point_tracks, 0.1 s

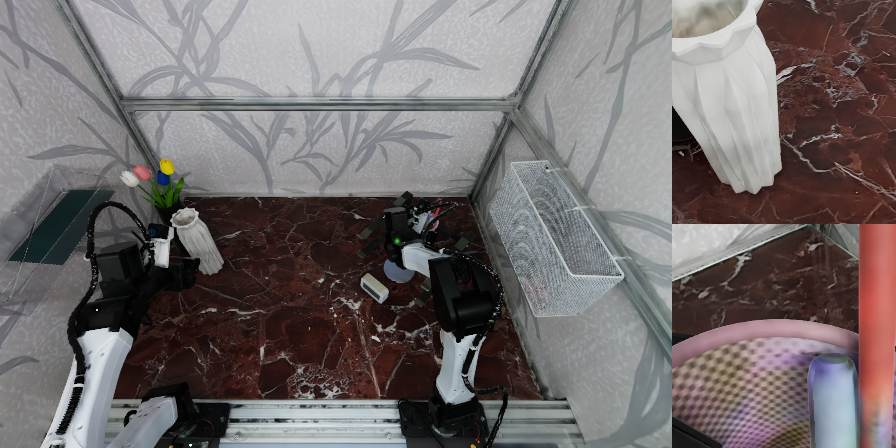R 264 15 984, 58 -25 78, 78 46 -43, 84. L -375 91 765, 7 -25 97, 100 6 -5, 75. Camera 885, 0 -64 -77
0: (405.2, 239.7, 0.891)
1: (406.3, 221.0, 1.007)
2: (436.1, 236.7, 0.962)
10: (149.2, 283.1, 0.649)
11: (199.9, 262.9, 0.762)
12: (161.9, 260.3, 0.767)

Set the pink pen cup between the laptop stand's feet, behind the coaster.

0: (406.5, 244.4, 0.914)
1: (415.3, 227.8, 1.017)
2: (432.4, 238.5, 0.989)
10: (149.3, 283.1, 0.649)
11: (200.0, 262.9, 0.762)
12: (161.9, 260.3, 0.767)
